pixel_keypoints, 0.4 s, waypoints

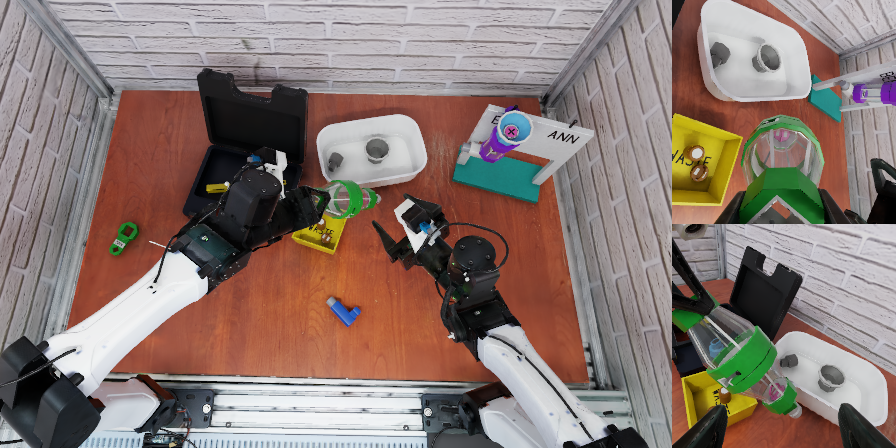R 105 -19 751, -58 -67 47, 77 -64 4, 69. L -38 -42 759, 59 -32 74, 71 -23 -66, 43. Camera 911, 1 -34 -94

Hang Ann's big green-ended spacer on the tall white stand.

R610521442541479453582443487 L433509496481447485476453452
